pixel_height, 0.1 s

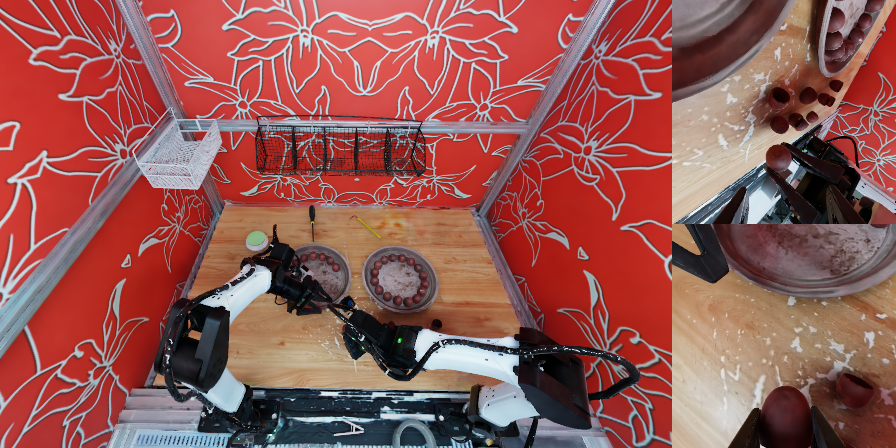R 44 790 289, -42 77 48, 81 7 58, 29. L -33 744 348, 79 60 -12, 60 -75 29, 51. Camera 861, 0 75 66, 100 -1 0

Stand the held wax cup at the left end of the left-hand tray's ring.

R355325094503484512495 L336301123505517483501
